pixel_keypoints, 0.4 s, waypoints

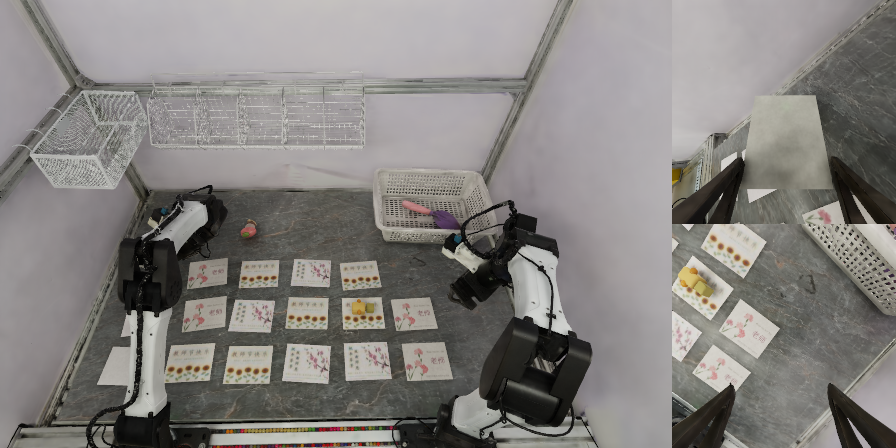R 306 148 837, -23 40 89, 75 -50 43, 91. L -470 95 953, -81 46 36, 29 -22 93, 88. Camera 883, 1 -63 -78

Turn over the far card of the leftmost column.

R660571500613615498642572502 L345515464329560441297525488
